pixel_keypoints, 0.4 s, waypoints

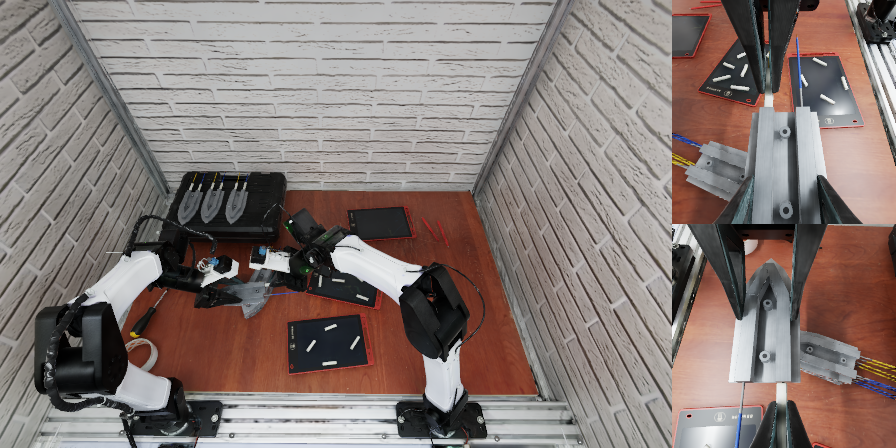R -154 146 838, -69 49 52, -7 -77 64, 5. L -246 168 833, 81 33 49, 7 77 -64, 42. Camera 910, 1 -63 -78

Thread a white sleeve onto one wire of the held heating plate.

R469555501438596495438576505 L353582500402606516403595484
